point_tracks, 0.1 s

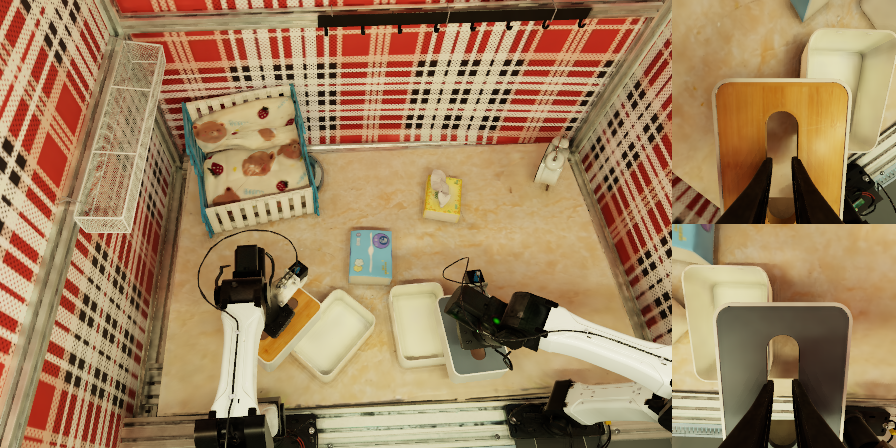R 286 222 1004, -2 23 97, 99 -12 5, 18. L -123 195 1022, 18 31 93, 77 55 -33, 19. Camera 1107, 0 -51 -86
0: (491.8, 329.3, 0.887)
1: (463.6, 331.2, 1.003)
2: (481.5, 328.9, 1.005)
10: (259.6, 307.0, 0.910)
11: (284.9, 321.1, 1.015)
12: (271.7, 310.1, 1.028)

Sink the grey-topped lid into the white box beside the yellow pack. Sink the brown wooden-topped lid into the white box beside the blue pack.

0: (494.6, 329.2, 0.880)
1: (463.1, 329.9, 0.996)
2: (485.7, 327.1, 0.999)
10: (259.3, 305.6, 0.903)
11: (288.4, 318.9, 1.007)
12: (272.4, 305.0, 1.023)
